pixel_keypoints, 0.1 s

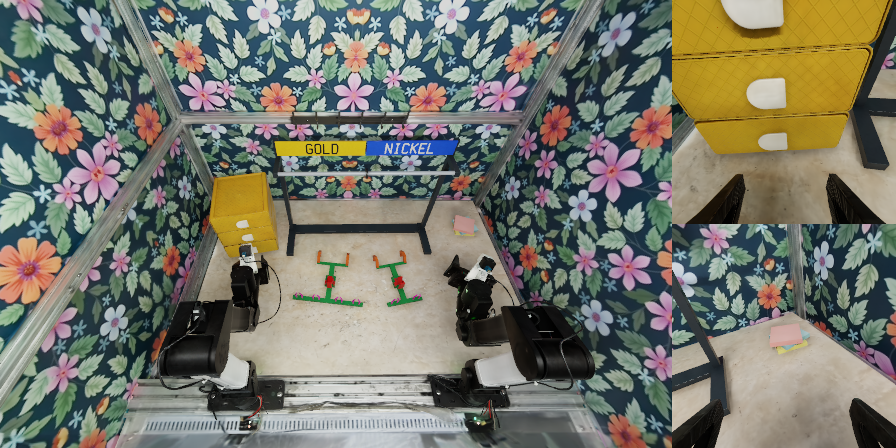R 429 129 878, 37 -63 68, 91 39 -13, 89. L -278 120 916, -17 -54 83, 99 -8 15, 55. Camera 886, 0 -63 -77

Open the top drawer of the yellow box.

L408575453423535457399539457
